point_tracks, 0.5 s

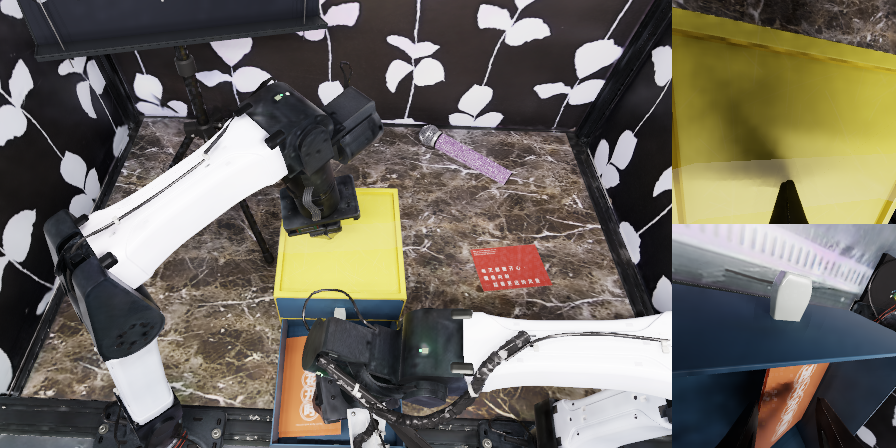R -5 248 613, -41 51 76, -89 -4 -45, 41. L -11 11 654, 14 47 87, 98 -20 -6, 0. Camera 777, 1 -58 -82
0: (372.2, 379.4, 0.523)
1: (351.3, 397.2, 0.627)
2: (312.3, 403.3, 0.600)
10: (313.9, 188.0, 0.549)
11: (335.5, 229.8, 0.653)
12: (322.5, 232.4, 0.655)

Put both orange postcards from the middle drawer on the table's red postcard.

0: (389.6, 400.8, 0.511)
1: (343.5, 394.3, 0.616)
2: (313.7, 396.1, 0.587)
10: (310.9, 202.2, 0.567)
11: (327.8, 244.8, 0.669)
12: (315.0, 246.9, 0.669)
